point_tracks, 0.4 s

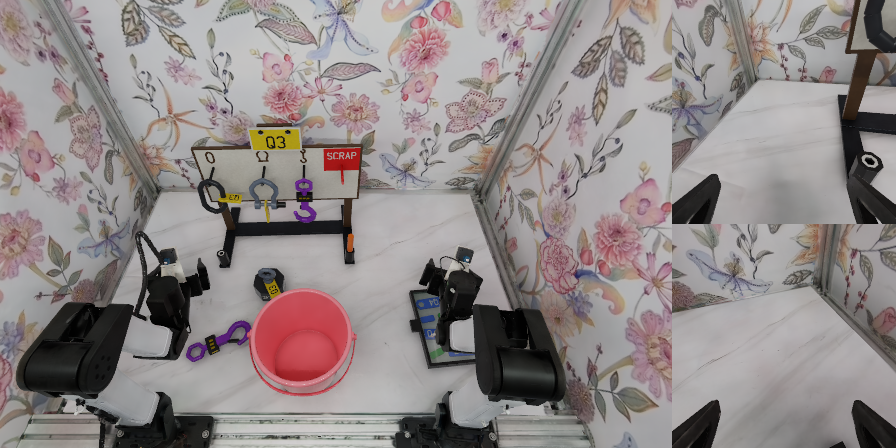R 299 117 924, 22 -49 84, 96 25 -10, 94. L -405 109 906, -28 -58 77, 96 -15 24, 94. Camera 880, 1 -64 -77
0: (451.7, 298.5, 0.823)
1: (427.6, 262.4, 0.930)
2: (470.3, 273.7, 0.919)
10: (177.0, 300.3, 0.813)
11: (203.1, 262.0, 0.919)
12: (156.4, 270.0, 0.892)

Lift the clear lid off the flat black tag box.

0: (445.6, 299.6, 0.815)
1: (431.8, 267.2, 0.924)
2: (459.5, 277.5, 0.914)
10: (177.9, 299.3, 0.808)
11: (203.2, 265.0, 0.915)
12: (167.1, 267.2, 0.896)
